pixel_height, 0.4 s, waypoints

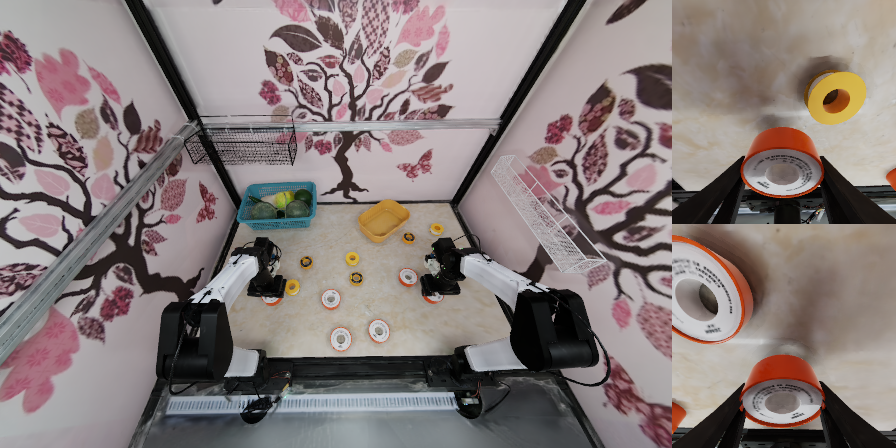R 349 751 297, -1 100 -1, 100 1 5, 68. L -238 731 284, 0 100 -4, 100 0 -6, 68. Camera 797, -1 77 64, 100 1 0

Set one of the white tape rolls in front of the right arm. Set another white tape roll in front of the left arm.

R434292044500498499494 L268298044504503501494
